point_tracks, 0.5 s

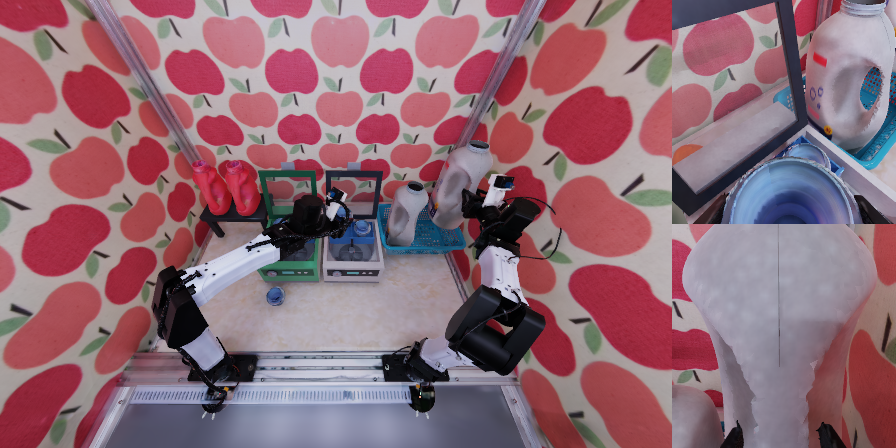R 446 -104 659, -1 -75 67, 100 0 2, 42. L 23 -30 680, 65 -28 71, 72 53 -45, 66. Camera 797, 0 -64 -77
0: (491.0, 219.0, 0.579)
1: (462.5, 192.3, 0.658)
2: (481.1, 192.5, 0.659)
10: (317.8, 225.4, 0.595)
11: (352.5, 221.9, 0.660)
12: (333.8, 209.0, 0.699)

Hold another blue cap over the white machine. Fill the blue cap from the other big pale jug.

0: (478.7, 233.6, 0.629)
1: (459.7, 205.2, 0.700)
2: (465.3, 204.9, 0.701)
10: (331.5, 232.2, 0.647)
11: (342.8, 216.9, 0.749)
12: (330.9, 215.5, 0.754)
